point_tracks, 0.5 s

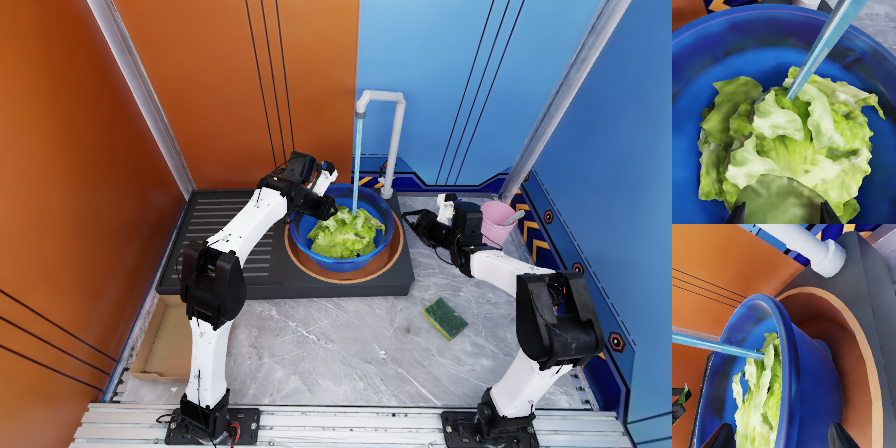R 210 -8 914, -57 -33 76, 58 50 65, 51. L -22 -41 911, 47 16 87, 81 31 -50, 37. Camera 860, 0 -65 -76
0: (445.3, 236.2, 0.823)
1: (404.7, 214.7, 0.891)
2: (415.6, 227.4, 0.937)
10: (304.4, 199.9, 0.807)
11: (336.4, 212.3, 0.897)
12: (320.3, 206.5, 0.925)

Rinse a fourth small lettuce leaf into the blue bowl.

0: (445.2, 236.2, 0.824)
1: (404.6, 214.7, 0.891)
2: (415.5, 227.4, 0.937)
10: (321.1, 188.7, 0.828)
11: (352.7, 195.7, 0.916)
12: (336.5, 193.4, 0.944)
